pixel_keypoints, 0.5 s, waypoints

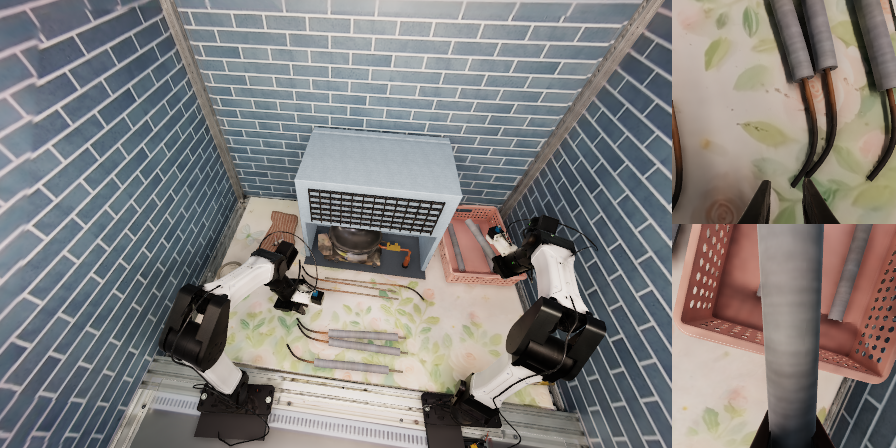R 512 140 841, 7 36 93, 96 -29 5, 20. L -103 265 846, 42 70 57, -33 71 -63, 22. Camera 906, 0 -64 -77

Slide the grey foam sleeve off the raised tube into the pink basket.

R665522637643544613651546610 L453613497468651507472637499
